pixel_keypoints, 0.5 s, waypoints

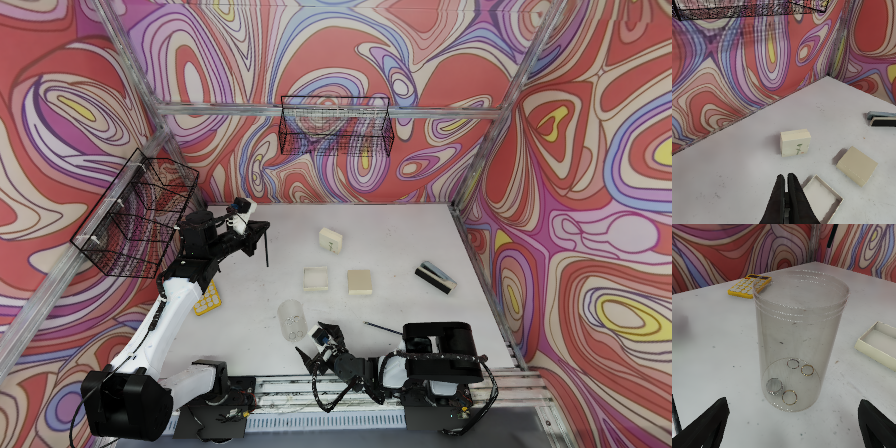R -75 332 800, -74 -34 58, 65 -59 48, 91. L -199 5 772, 63 -37 68, 76 50 -43, 5. Camera 911, 2 -65 -76

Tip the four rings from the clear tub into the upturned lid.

R505707496459694490487645498 L392528497432504499428499495
